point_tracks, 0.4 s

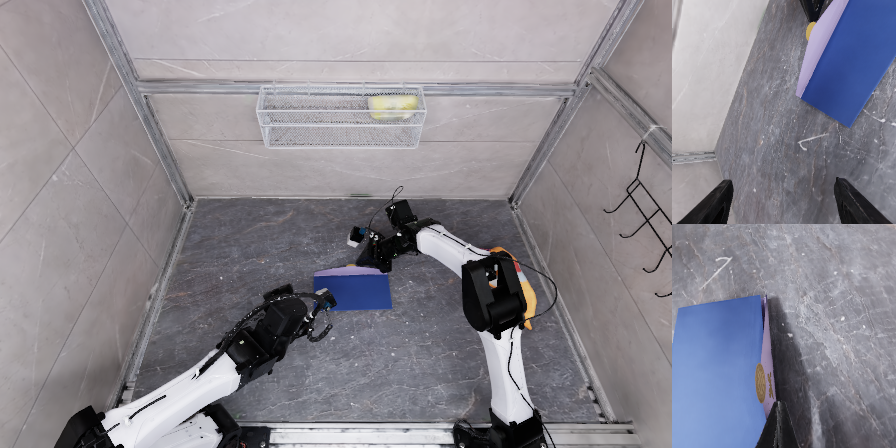R 71 109 1004, -72 40 57, 10 -75 66, 0. L -99 180 826, 11 -27 96, 43 88 20, 71. Camera 905, 1 -64 -77
0: (394.2, 246.7, 0.936)
1: (360.3, 264.7, 0.998)
2: (360.7, 259.1, 1.011)
10: (281.0, 328.1, 0.711)
11: (303.2, 315.7, 0.835)
12: (285.6, 283.6, 0.817)

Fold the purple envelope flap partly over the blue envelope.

0: (394.0, 254.9, 0.931)
1: (360.5, 272.1, 0.996)
2: (361.0, 266.3, 1.009)
10: (245.7, 324.2, 0.697)
11: (282.1, 319.6, 0.814)
12: (243.4, 297.3, 0.819)
